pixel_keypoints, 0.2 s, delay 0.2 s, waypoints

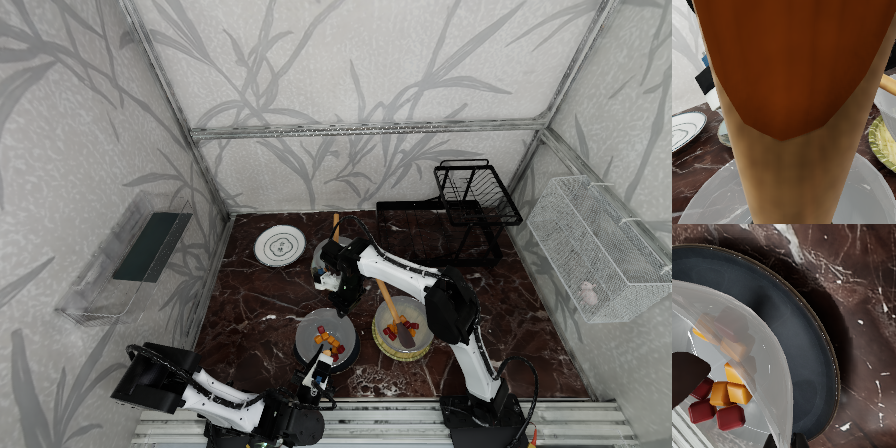R 17 261 856, -19 82 54, 59 -34 73, 6. L -28 322 737, 33 -67 66, 92 39 -7, 17. Camera 904, -4 -66 -75

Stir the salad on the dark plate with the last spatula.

R515589499504636504507630496 L487741521499667524492666526
